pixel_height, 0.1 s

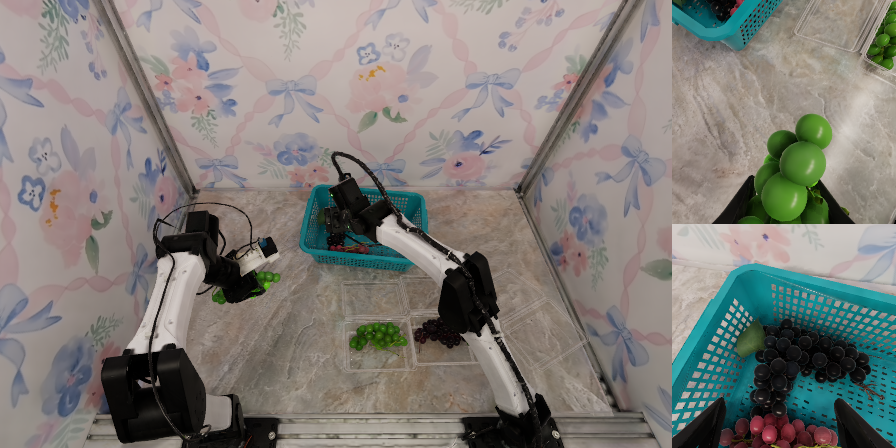R 23 754 643, -17 71 69, 98 4 20, 79. L -186 720 406, 44 86 24, 49 -1 -87, 41. Camera 888, 0 78 63, 100 0 0

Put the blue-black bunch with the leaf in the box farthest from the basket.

R339229074490493493501 L257284168500500500459
